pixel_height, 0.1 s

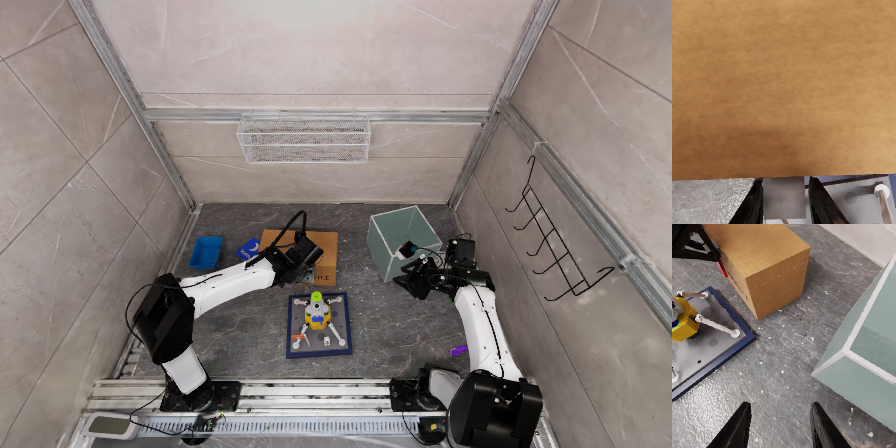R 195 702 403, -60 64 48, 62 0 79, 41. L -104 774 458, 3 85 52, 100 0 -6, 31. Camera 905, 1 76 65, 100 -1 0

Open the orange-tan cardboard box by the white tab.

R401275203500500500499 L301271131500500500494
